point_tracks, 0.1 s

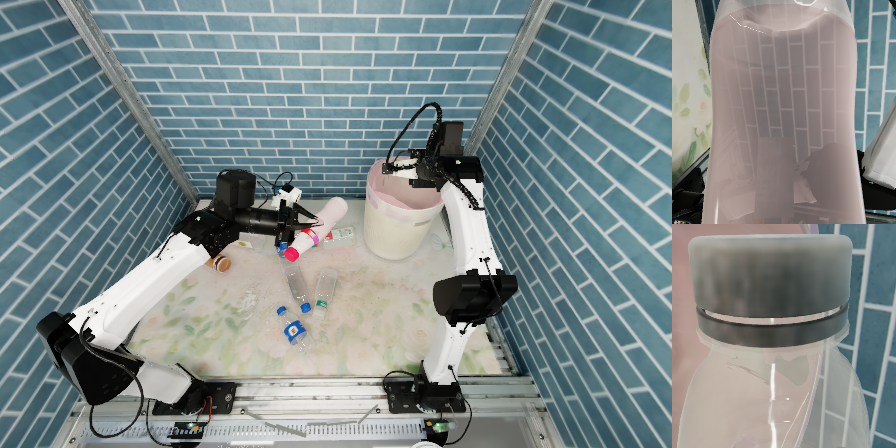R 232 -167 723, -7 -24 97, 0 -97 -24, 45. L -46 10 560, 96 12 24, 27 -56 -78, 45. Camera 797, 1 -64 -77
0: (431.5, 169.0, 0.607)
1: (412.7, 179.2, 0.731)
2: (414.3, 156.8, 0.716)
10: (262.5, 221.7, 0.531)
11: (319.1, 220.1, 0.535)
12: (313.3, 235.6, 0.586)

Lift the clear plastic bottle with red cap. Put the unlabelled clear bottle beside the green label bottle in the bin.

0: (432.2, 168.4, 0.607)
1: (413.6, 174.6, 0.728)
2: (414.8, 158.6, 0.716)
10: (262.0, 218.8, 0.524)
11: (318.5, 218.4, 0.530)
12: (315.1, 229.1, 0.569)
